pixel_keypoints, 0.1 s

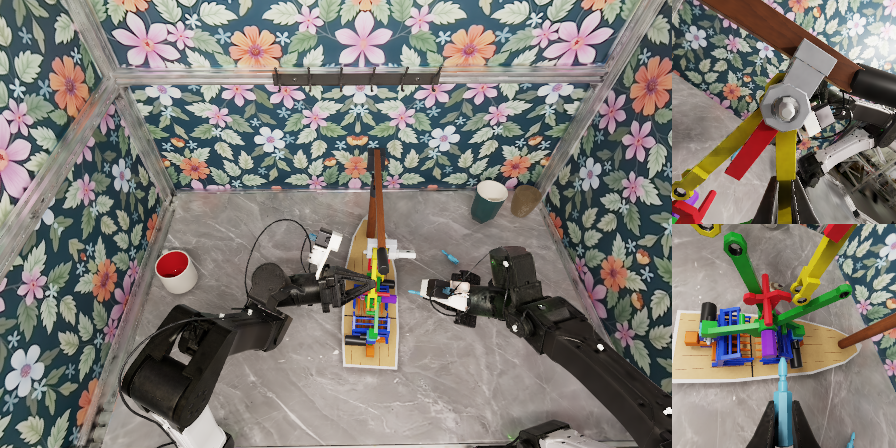R 195 146 805, -71 3 71, 19 -95 23, 12. L 61 113 746, 99 -11 -8, -6 17 -98, 11. Camera 900, 0 -63 -78

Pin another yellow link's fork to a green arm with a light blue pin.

R648620472589618474589603470 L470597500532591507532585493
